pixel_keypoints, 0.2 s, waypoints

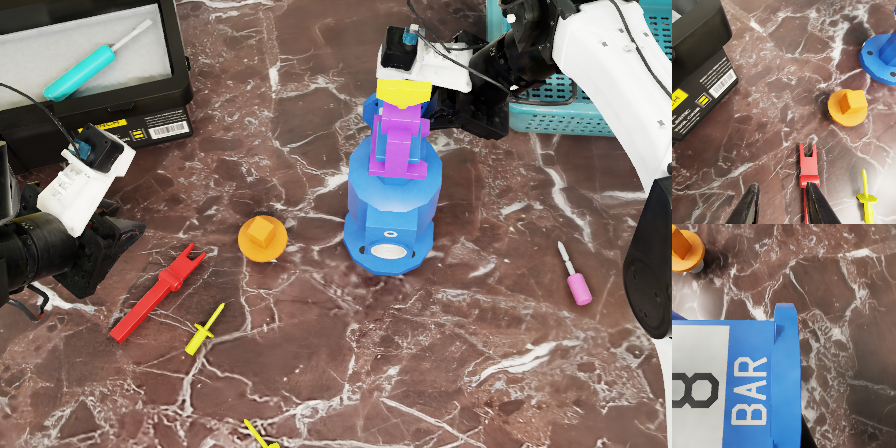R 100 -113 880, -55 31 78, 9 -90 42, 9. L -213 -2 811, 46 -21 86, 78 56 -28, 33. Camera 857, -1 -41 -91

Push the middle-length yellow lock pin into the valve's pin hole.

R674264501595353503596330499 L213658507324620505284570505
